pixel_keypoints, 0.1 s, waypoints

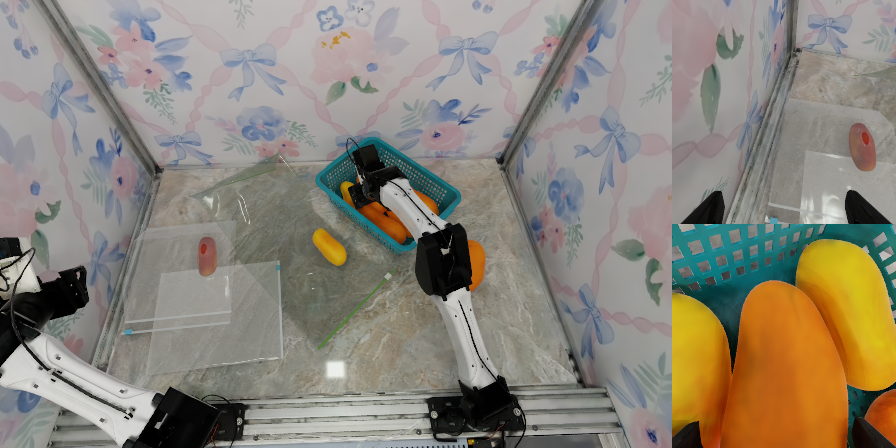R 105 -95 1092, 4 -1 100, 92 -39 -4, 81. L -500 97 658, -22 -38 90, 96 -24 14, 74. Camera 918, -1 -55 -84

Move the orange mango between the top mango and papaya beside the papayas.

R539453520523468518550449518 L188640499254569500195590498
